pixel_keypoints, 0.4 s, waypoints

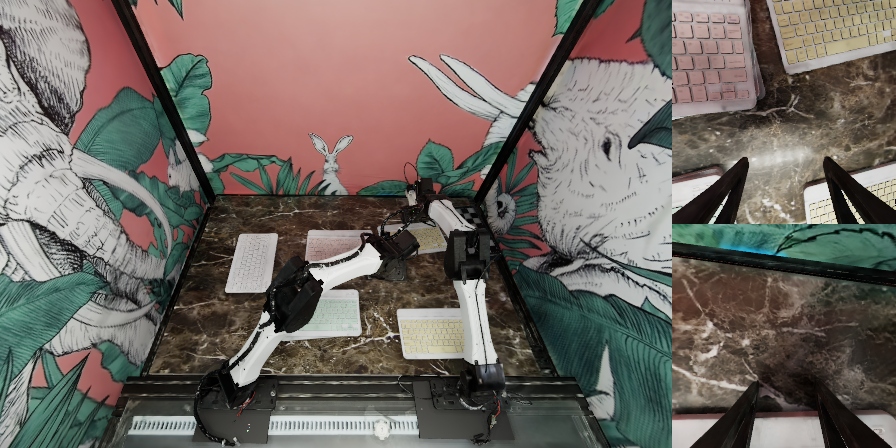R 299 -26 1142, -8 18 98, 99 -10 10, 56. L 160 158 903, 18 33 93, 98 -1 -18, 78. Camera 869, 1 -64 -77

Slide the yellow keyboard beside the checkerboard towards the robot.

R584483498564495497582492497 L549563500564574501536573499
